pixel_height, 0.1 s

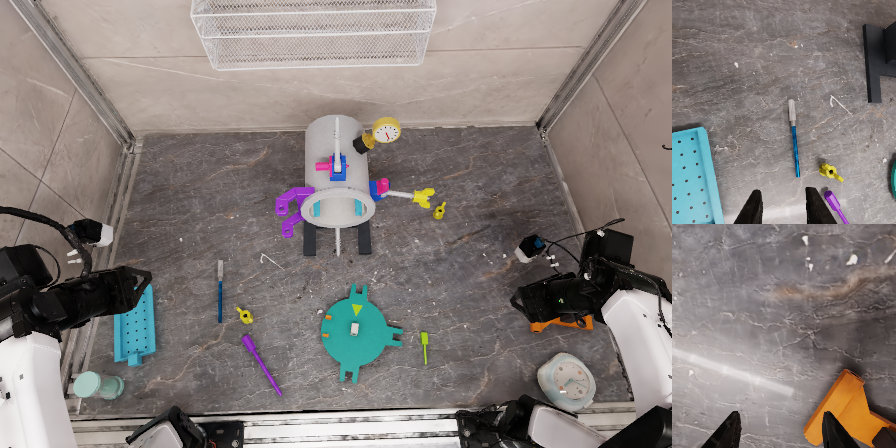R 385 751 216, -17 96 24, 94 8 33, 50. L -342 633 214, 24 80 56, 95 -30 3, 24. Camera 838, 0 89 45, 100 0 0

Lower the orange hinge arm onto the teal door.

R541300095512511502501 L138280205500500500500
